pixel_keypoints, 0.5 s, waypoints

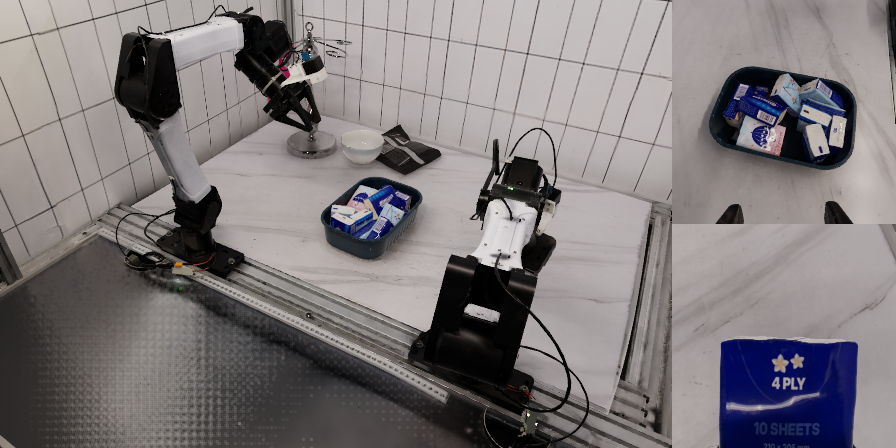R 347 64 935, 46 38 80, 70 40 -59, 41. L -53 -216 1089, 70 69 17, -36 55 -75, 44. Camera 718, 1 -80 -59

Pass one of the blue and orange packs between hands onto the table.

R710549499698591490724618489 L434285500468358498482338502
